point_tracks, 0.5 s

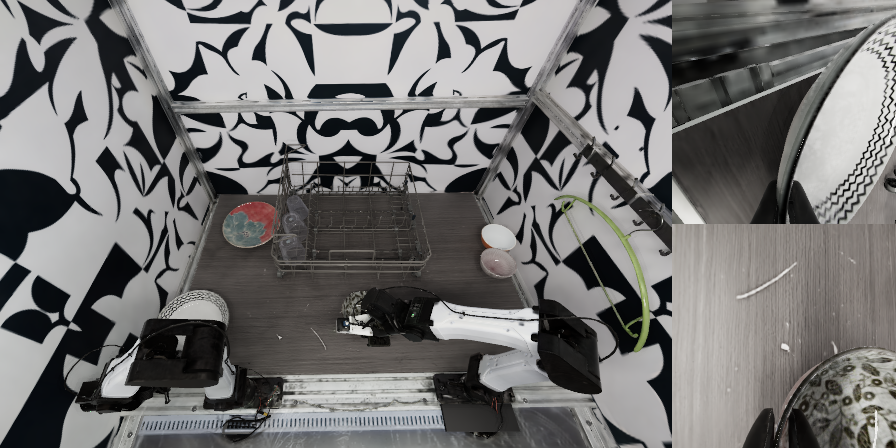R 68 296 802, -47 40 79, -3 -90 44, 8. L -439 366 788, -3 3 100, 20 -98 3, 4. Camera 888, 0 -63 -78
0: (386.1, 323.5, 0.708)
1: (360.5, 334.1, 0.796)
2: (359.8, 323.5, 0.808)
10: (150.9, 378.4, 0.668)
11: (178.7, 351.8, 0.788)
12: (176.9, 360.4, 0.787)

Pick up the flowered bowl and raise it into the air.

0: (386.0, 317.8, 0.687)
1: (357.1, 325.6, 0.776)
2: (356.8, 317.9, 0.784)
10: (159.6, 378.4, 0.676)
11: (189.6, 352.0, 0.796)
12: (188.7, 359.1, 0.796)
